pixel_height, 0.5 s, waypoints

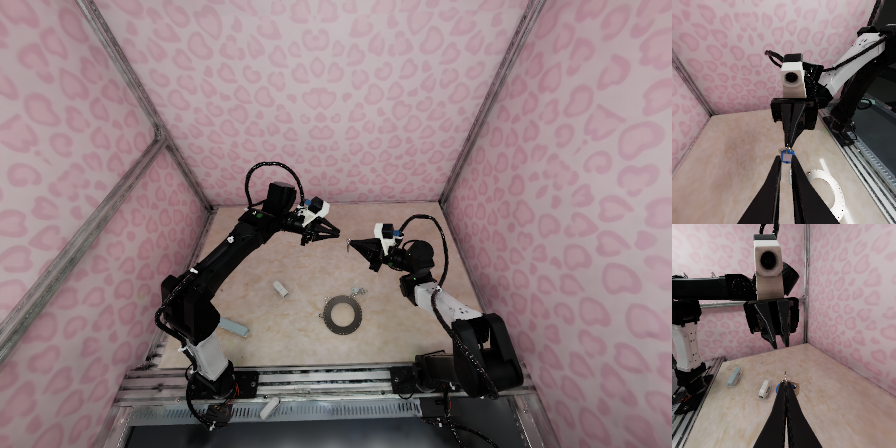R 48 598 413, -94 -12 31, 31 6 95, 2. L -10 562 428, 96 25 -13, -14 2 -99, 12. Camera 888, -1 77 63, 100 1 0

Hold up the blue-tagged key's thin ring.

R355243299503487500498 L338236317495502501499
